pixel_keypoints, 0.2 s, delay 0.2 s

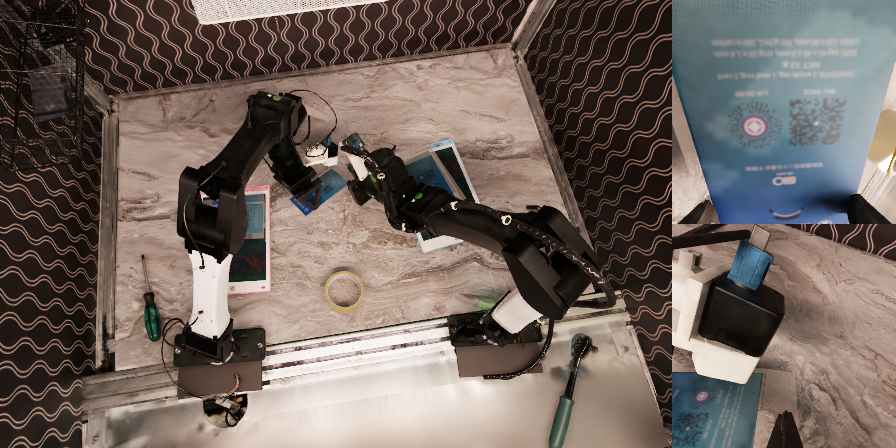R 35 -125 895, -49 -42 76, 78 -60 17, 0. L -69 -61 905, 30 65 70, 55 48 -68, 75. Camera 918, -2 -31 -95

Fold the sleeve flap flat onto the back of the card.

R548457518515433516521425516 L450401500480472505461450495
